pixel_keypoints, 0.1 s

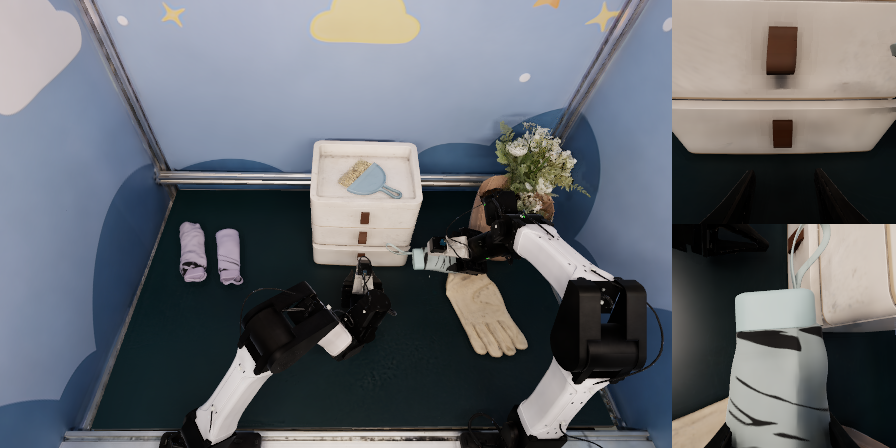R 278 87 913, -45 31 84, 4 -93 37, 50. L 69 134 971, 4 -60 80, 100 3 -3, 45. Camera 885, 1 -64 -77

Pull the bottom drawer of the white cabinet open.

R653529482613557491612540474 L526633507536580508515579506
